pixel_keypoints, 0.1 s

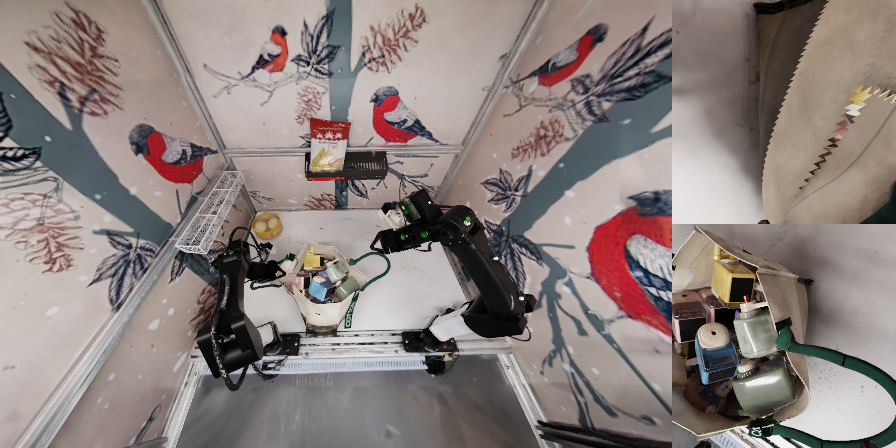R 146 69 610, -50 32 80, 83 -8 55, 65. L -219 202 757, 55 31 77, 83 -33 -46, 11. Camera 884, 0 -65 -76

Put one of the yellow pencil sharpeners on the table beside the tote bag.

R567517483527543462545528489 L420569501447573507443575499
